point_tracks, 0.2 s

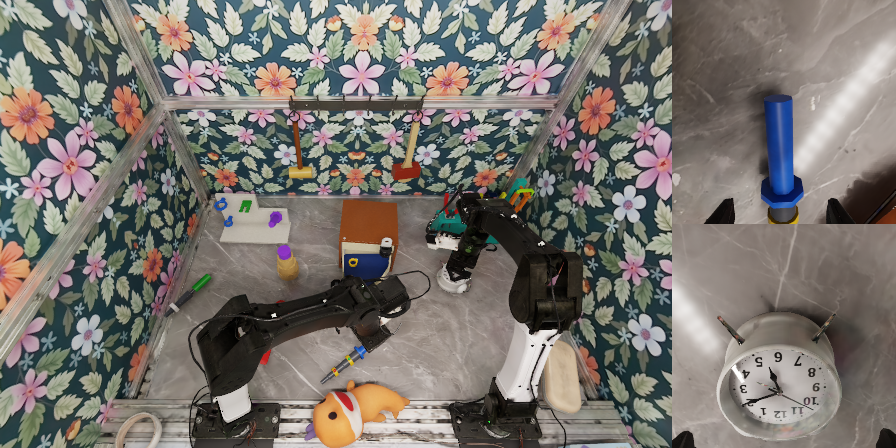R 363 123 935, 1 64 77, 50 -67 55, 93. L 86 282 801, 18 57 80, 55 62 -56, 48. Camera 889, -1 -64 -77
0: (471.8, 241.4, 0.842)
1: (453.0, 280.0, 0.904)
2: (464.0, 251.8, 0.966)
10: (365.1, 319.7, 0.704)
11: (378.3, 346.2, 0.782)
12: (362.0, 324.4, 0.820)

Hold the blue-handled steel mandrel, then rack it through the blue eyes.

0: (471.8, 241.4, 0.842)
1: (453.0, 280.1, 0.904)
2: (464.0, 251.7, 0.966)
10: (369.8, 321.0, 0.710)
11: (378.1, 348.1, 0.789)
12: (361.4, 326.8, 0.823)
